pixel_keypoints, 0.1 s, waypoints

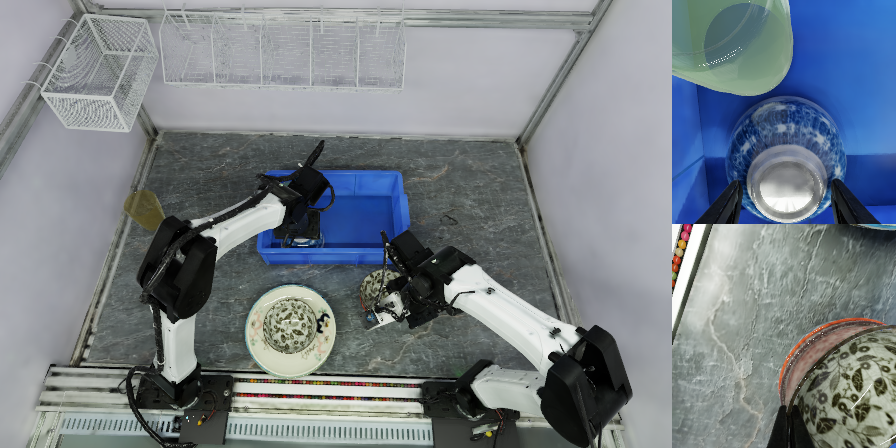R 138 190 852, -18 48 86, -43 -82 38, 4. L -90 17 985, 1 23 97, 100 1 -2, 60. Camera 930, 1 -50 -86

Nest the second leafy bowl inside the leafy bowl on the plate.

R587588445568624453563613451 L453483454477503460441502460
